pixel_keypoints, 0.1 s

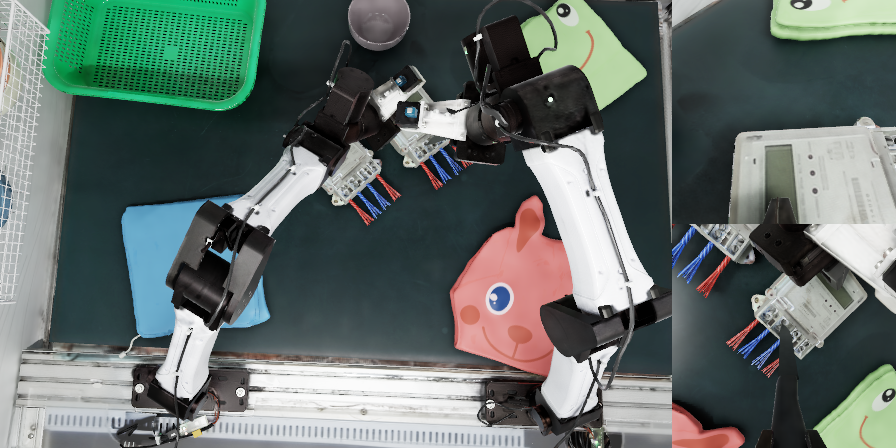R 184 -137 751, -11 -7 99, 12 -99 -5, 18. L 115 -210 913, 69 -37 62, 54 83 -10, 0. Camera 940, 0 -13 -99

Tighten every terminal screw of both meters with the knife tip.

R660346496624371496626350497 L519355508565339510559325510
